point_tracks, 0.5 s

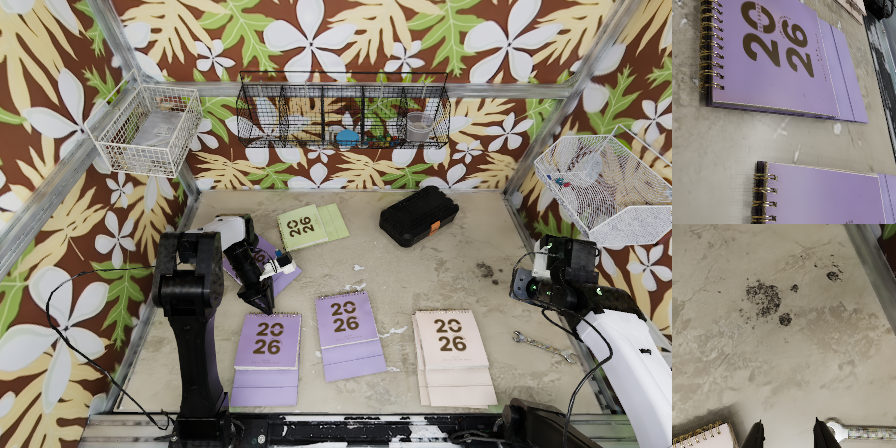R 431 143 693, 20 10 98, 94 27 -22, 29. L -176 220 795, 41 87 26, 0 29 -96, 22. Camera 795, 0 -63 -78
0: (549.4, 292.3, 0.576)
1: (512.3, 282.8, 0.699)
2: (535.1, 289.5, 0.688)
10: (247.2, 269.5, 0.764)
11: (267.6, 312.1, 0.775)
12: (270.9, 303.2, 0.816)

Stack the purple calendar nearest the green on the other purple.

0: (549.4, 292.3, 0.576)
1: (512.2, 282.9, 0.699)
2: (535.2, 289.6, 0.688)
10: (198.8, 244.2, 0.726)
11: (237.5, 272.6, 0.784)
12: (235.2, 263.0, 0.818)
